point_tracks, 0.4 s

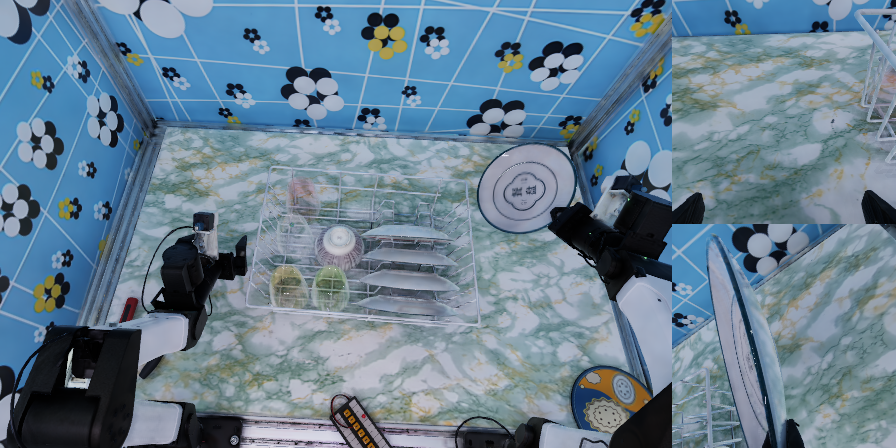R 428 -20 781, -7 -41 91, 80 52 30, 4. L -242 31 863, 11 -58 81, 99 11 -5, 92. Camera 865, 1 -47 -88
0: (599.5, 241.7, 0.672)
1: (554.1, 210.6, 0.777)
2: (562.0, 217.1, 0.785)
10: (201.1, 277.2, 0.766)
11: (248.1, 241.6, 0.860)
12: (196.8, 235.8, 0.866)

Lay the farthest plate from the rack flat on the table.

0: (598.5, 250.0, 0.684)
1: (561.6, 209.5, 0.780)
2: (564.5, 216.8, 0.790)
10: (201.1, 277.2, 0.766)
11: (248.1, 241.6, 0.860)
12: (196.8, 235.7, 0.866)
